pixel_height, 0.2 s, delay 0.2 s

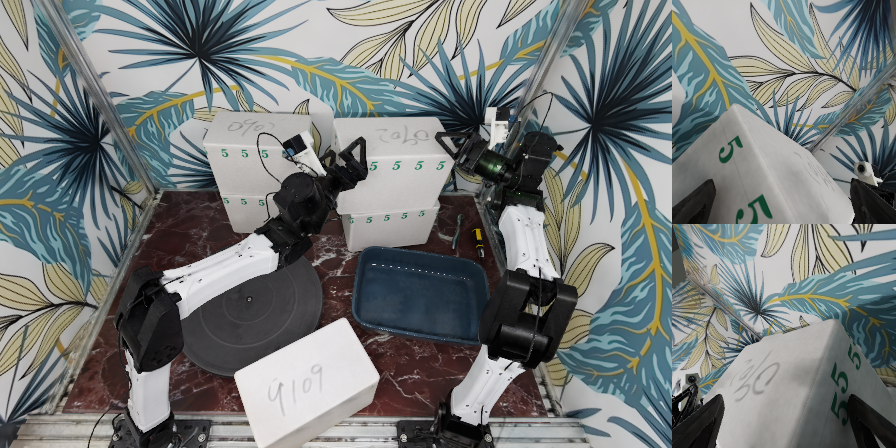R 249 473 621, -75 -2 66, 46 70 55, 94. L 27 457 573, 39 -23 89, 59 -68 -43, 94. Camera 877, 1 78 63, 100 -2 0

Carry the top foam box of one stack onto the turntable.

R432144435504485498500 L354160439498509503500
